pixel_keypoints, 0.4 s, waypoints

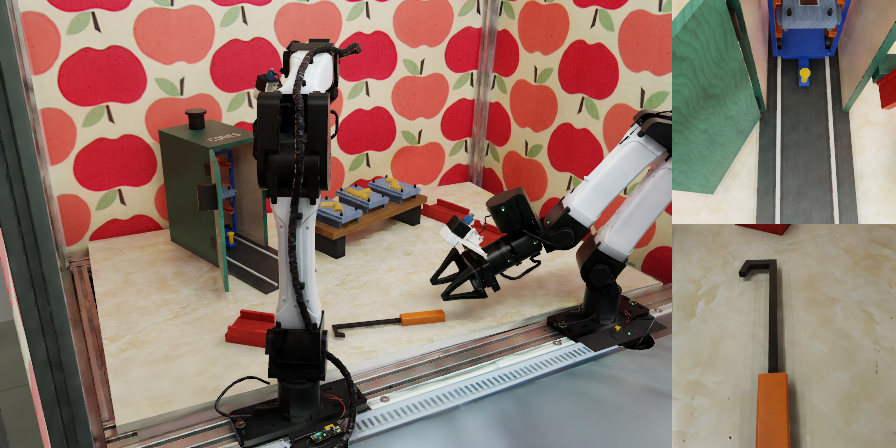R 197 117 1155, -87 49 3, -19 -39 90, 57. L -116 -140 1177, -50 46 73, 71 -27 65, 79. Camera 632, 0 -92 -40

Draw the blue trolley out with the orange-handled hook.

R653549498603609494589576499 L468334500
